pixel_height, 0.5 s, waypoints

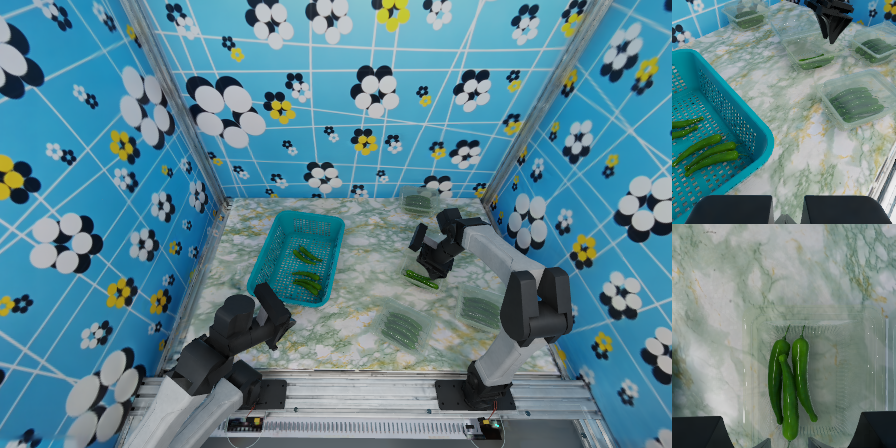R 315 791 448, -29 95 12, 44 2 90, 31. L -119 701 255, 66 52 54, 63 1 -77, 0. Camera 875, -1 77 64, 100 1 0

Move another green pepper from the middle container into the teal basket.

R431282022501499498494 L292324174500500500500
